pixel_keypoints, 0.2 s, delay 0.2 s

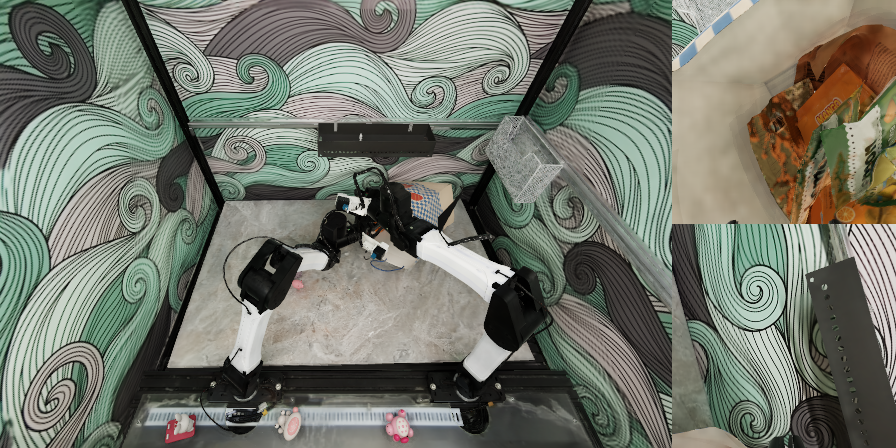R 67 -93 813, -45 -51 73, 25 -86 -45, 4. L 152 -7 899, 89 -34 30, -3 61 79, 38. Camera 887, 0 -65 -76

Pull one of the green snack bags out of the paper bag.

R545483500521457497523450502 L515512523545508525549489519
